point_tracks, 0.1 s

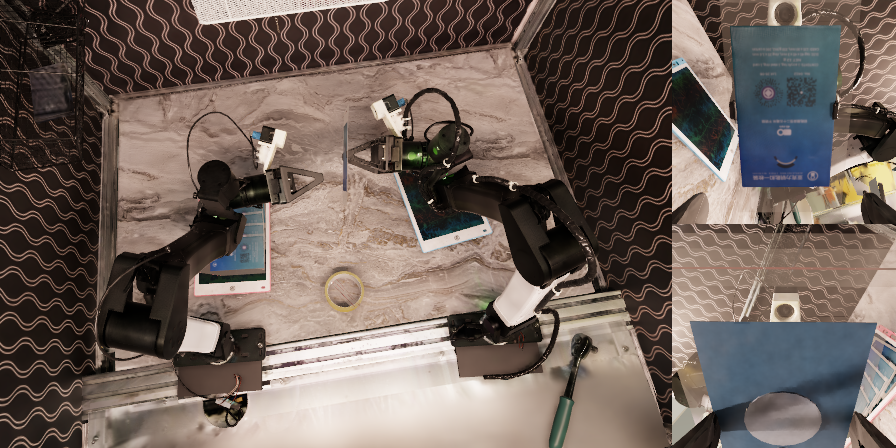R 30 -132 762, -100 1 -7, -7 -11 99, 76. L -39 -87 762, 98 -19 5, 7 10 -99, 91. Camera 918, -2 -31 -95
0: (412.2, 156.1, 0.771)
1: (354.4, 154.2, 0.715)
2: (348.9, 157.4, 0.810)
10: (254.7, 190.5, 0.757)
11: (316.2, 178.6, 0.707)
12: (315.4, 179.4, 0.818)

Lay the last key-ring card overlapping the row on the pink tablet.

0: (411.9, 156.7, 0.773)
1: (354.0, 154.1, 0.720)
2: (349.0, 157.8, 0.811)
10: (255.7, 190.6, 0.757)
11: (317.4, 178.1, 0.708)
12: (316.2, 179.2, 0.819)
